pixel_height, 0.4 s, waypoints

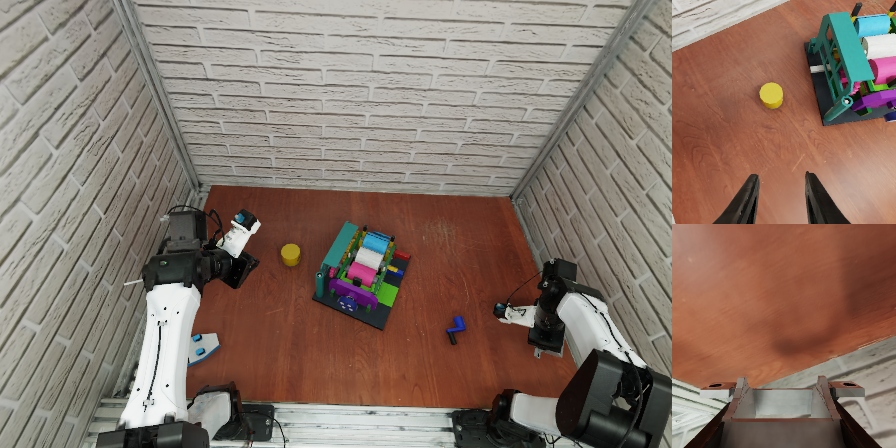R 546 811 298, 38 93 0, 40 -16 90, 64. L -173 654 401, 37 74 57, 84 0 -55, 34. Camera 905, 3 79 61, 100 -4 0

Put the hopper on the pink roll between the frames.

R520305114533548531489 L248260251500500500501
